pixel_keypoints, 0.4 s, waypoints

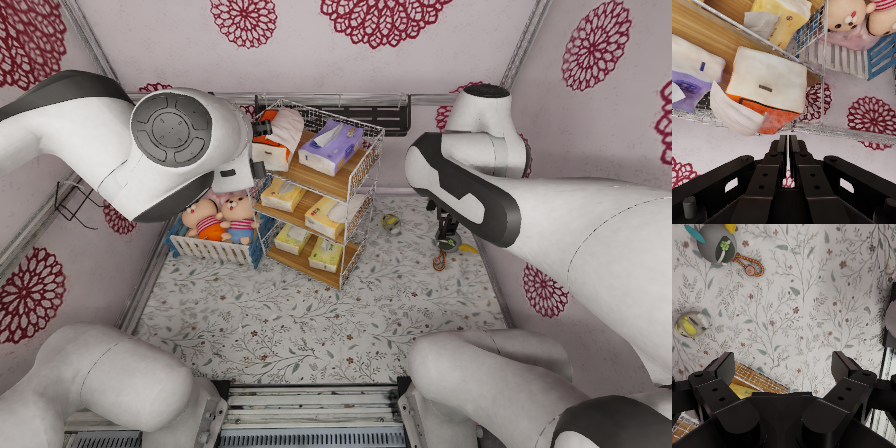R 241 -5 729, 1 63 78, 4 78 -63, 85. L -181 -181 595, -8 -28 96, -98 18 -3, 4. Camera 878, 1 -65 -76

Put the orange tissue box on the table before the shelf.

L407306631419328613426328612
